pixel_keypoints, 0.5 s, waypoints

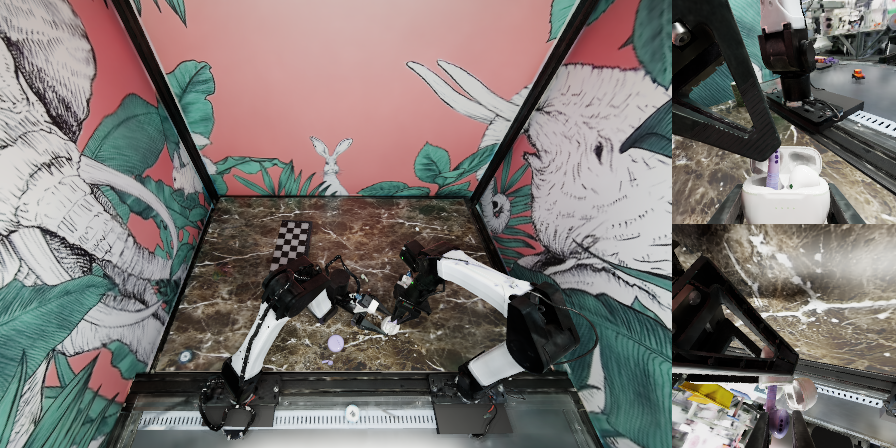R 171 269 772, -45 80 39, 89 45 11, 13. L 146 294 805, 85 43 -31, -53 74 -43, 49. Camera 880, 1 -63 -77

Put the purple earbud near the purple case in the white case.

R582596509555639507562642512 L514617500547654512551642489
